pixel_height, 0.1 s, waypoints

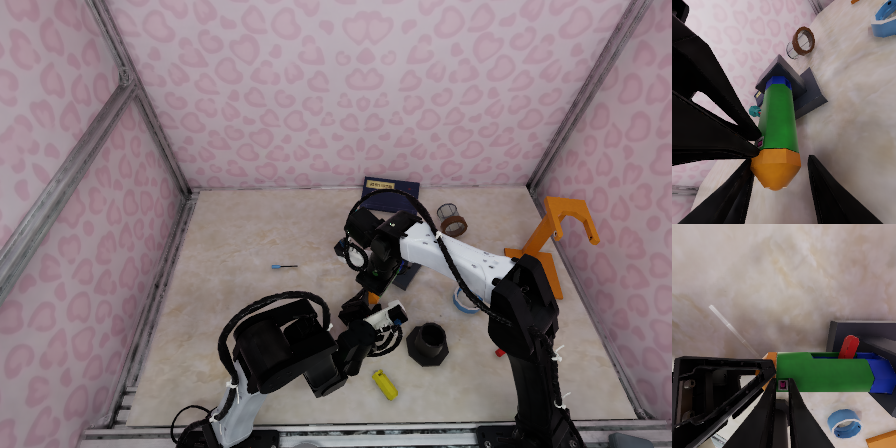R 86 773 437, -9 99 10, 57 -3 82, 13. L 82 811 416, 34 24 91, 57 71 -40, 55. Camera 871, 0 78 63, 100 0 0

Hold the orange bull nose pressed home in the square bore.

R374285098500501500499 L370300063500500499499
